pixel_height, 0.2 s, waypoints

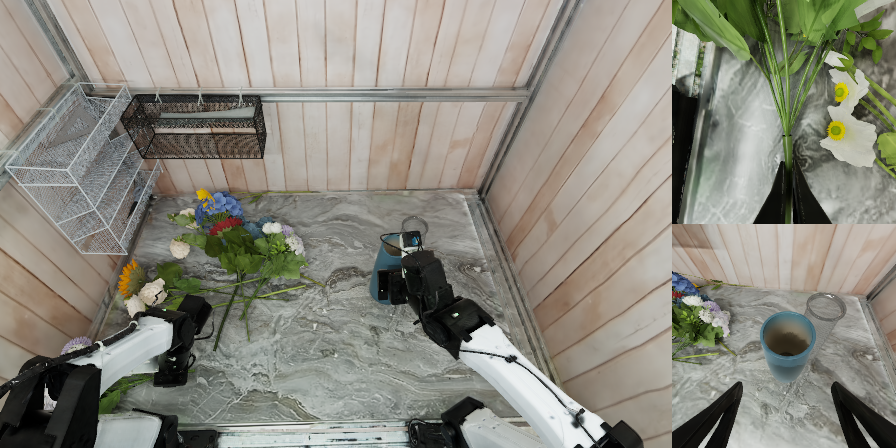R 151 690 426, -11 59 80, 99 0 14, 93. L -389 872 258, -42 91 -6, -18 -1 98, 6. Camera 901, 0 77 63, 100 0 0

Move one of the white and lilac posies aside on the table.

R403271211500500500500 L166377029498500502494
